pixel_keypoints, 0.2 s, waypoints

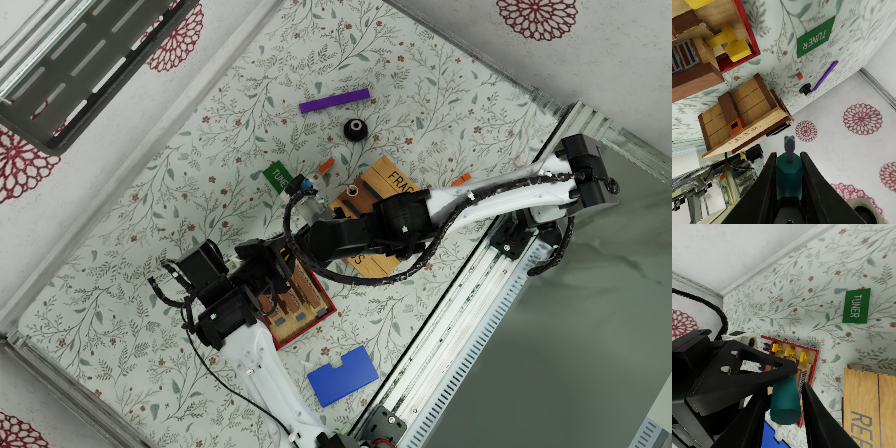R -69 29 802, -70 7 71, 57 -54 61, 34. L -86 32 817, 47 -52 71, -42 -84 -34, 24. Camera 985, 0 -19 -98

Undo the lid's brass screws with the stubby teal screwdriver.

R509523501456534510467519493 L412587500449515502457537498
